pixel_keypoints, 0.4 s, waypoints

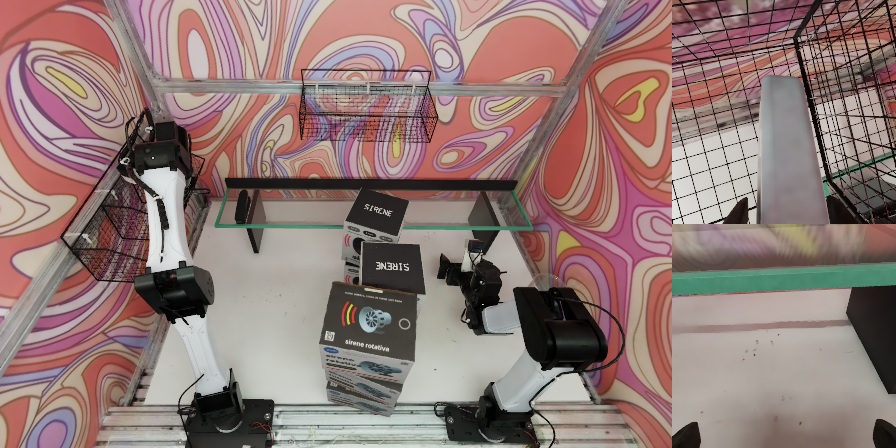R 366 102 965, 3 -53 85, 100 6 0, 92. L -410 -49 796, -49 32 81, 28 -82 50, 40. Camera 881, 0 -66 -75

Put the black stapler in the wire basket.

L343433459338438459323471455
